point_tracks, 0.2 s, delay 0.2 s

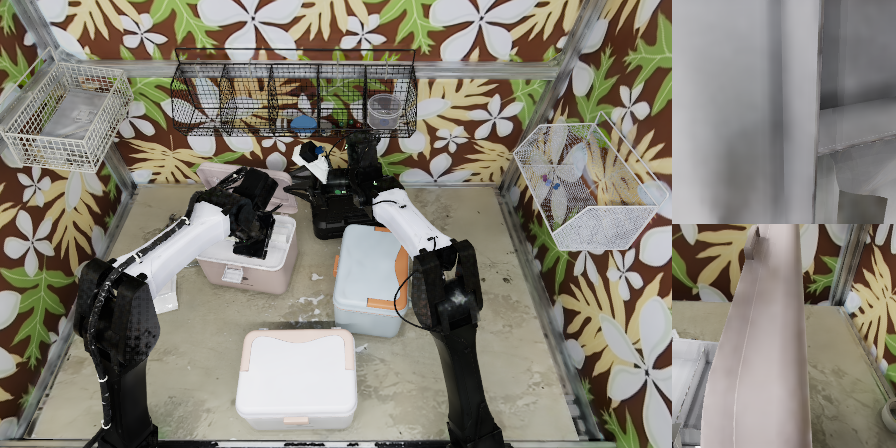R -102 -91 879, -96 0 28, 15 -85 51, 38. L -172 46 917, 5 31 95, 18 -94 29, 46. Camera 876, 0 -63 -78
0: (342.3, 181.5, 0.846)
1: (287.9, 193.7, 0.864)
2: (293.3, 173.0, 0.894)
10: (248.8, 228.3, 0.803)
11: (265.8, 230.2, 0.927)
12: (259.0, 257.3, 0.907)

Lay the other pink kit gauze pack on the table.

0: (342.3, 181.5, 0.846)
1: (287.9, 193.6, 0.865)
2: (293.3, 173.1, 0.894)
10: (248.3, 224.7, 0.794)
11: (265.9, 227.2, 0.918)
12: (259.3, 254.7, 0.898)
